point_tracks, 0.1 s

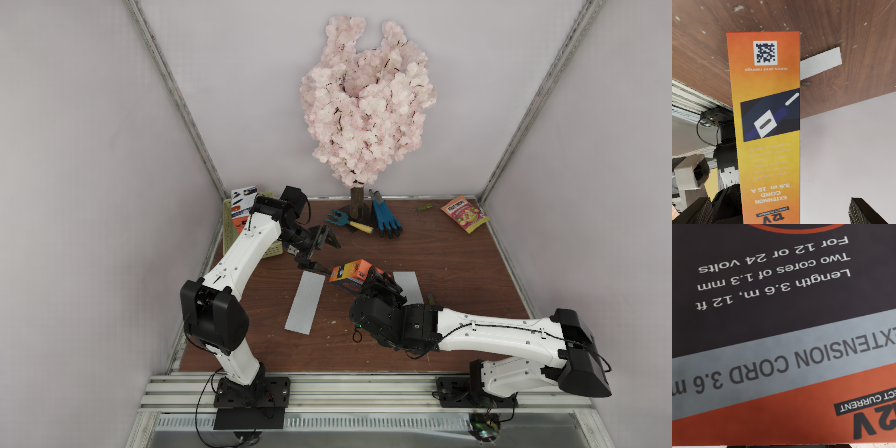R 112 132 715, 0 -54 84, -82 -49 -31, 39. L -12 95 752, 71 52 48, 33 -84 43, 77. Camera 887, -2 -64 -77
0: (385.1, 310.6, 0.614)
1: (386.7, 278.7, 0.724)
2: (369.6, 269.1, 0.706)
10: (298.0, 236.9, 0.694)
11: (337.2, 243.1, 0.772)
12: (325.6, 274.5, 0.731)

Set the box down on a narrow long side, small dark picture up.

0: (385.1, 310.6, 0.614)
1: (386.4, 278.4, 0.723)
2: (370.1, 269.3, 0.706)
10: (297.1, 240.9, 0.683)
11: (337.6, 247.7, 0.758)
12: (326.0, 279.8, 0.712)
